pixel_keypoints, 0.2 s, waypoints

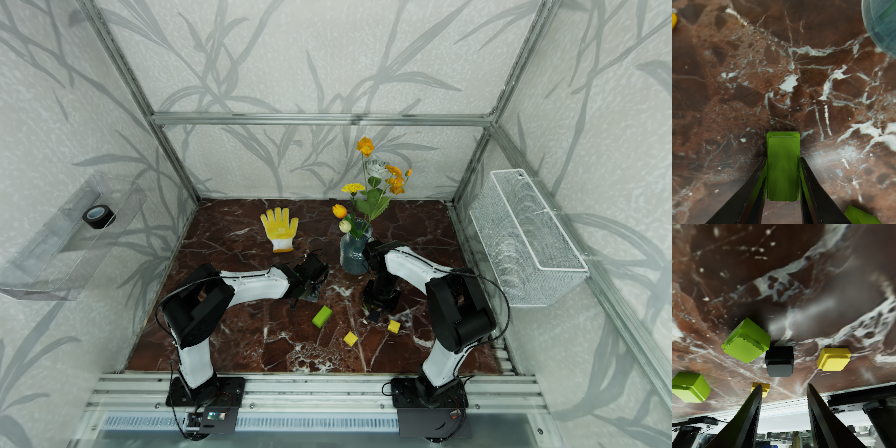R 128 271 854, -8 80 59, 91 30 -29, 46. L -94 226 940, 8 28 96, 97 20 -14, 31. Camera 886, 0 -64 -77

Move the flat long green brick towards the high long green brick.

R547592506530625500547637504 L467595500479600501469596499
